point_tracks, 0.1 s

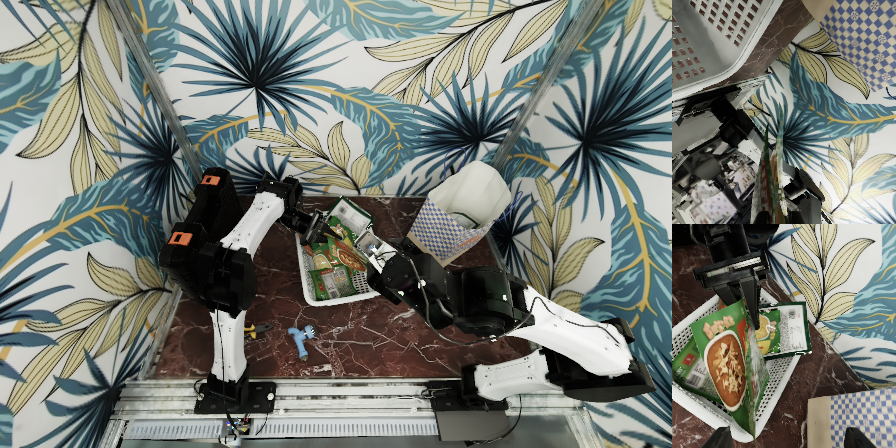R 95 63 569, -32 -33 89, 66 -75 -5, 59. L 2 43 770, 89 44 15, 45 -89 -8, 9. Camera 880, 2 -62 -78
0: (416.1, 286.2, 0.463)
1: (369.5, 269.4, 0.571)
2: (395.4, 240.4, 0.567)
10: (297.3, 220.7, 0.752)
11: (339.2, 235.1, 0.769)
12: (334.4, 244.4, 0.771)

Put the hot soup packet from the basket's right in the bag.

0: (412.1, 290.6, 0.465)
1: (367.9, 275.7, 0.576)
2: (390.9, 244.6, 0.570)
10: (294.5, 219.0, 0.736)
11: (337.2, 234.1, 0.750)
12: (334.1, 240.8, 0.751)
